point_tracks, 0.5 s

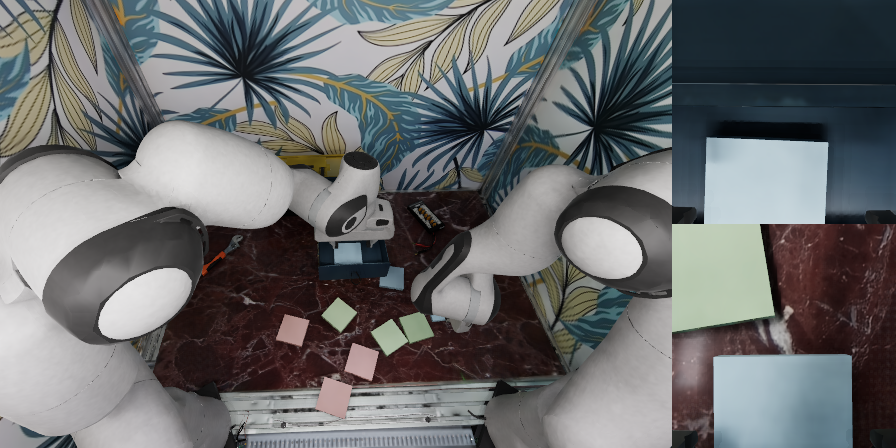R 318 235 890, -1 63 78, -13 -77 62, 77. L 44 53 809, -2 63 77, 100 -3 5, 77. Camera 872, 1 -63 -78
0: (456.9, 284.6, 0.796)
1: (449.7, 319.7, 0.860)
2: (438.2, 288.8, 0.920)
10: (355.5, 214.4, 0.717)
11: (370.4, 243.2, 0.812)
12: (334.4, 244.5, 0.807)

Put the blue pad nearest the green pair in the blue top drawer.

0: (455.4, 286.3, 0.804)
1: (448.6, 321.1, 0.867)
2: (437.2, 290.2, 0.928)
10: (338.8, 196.0, 0.645)
11: (355.4, 232.6, 0.735)
12: (321.0, 227.0, 0.745)
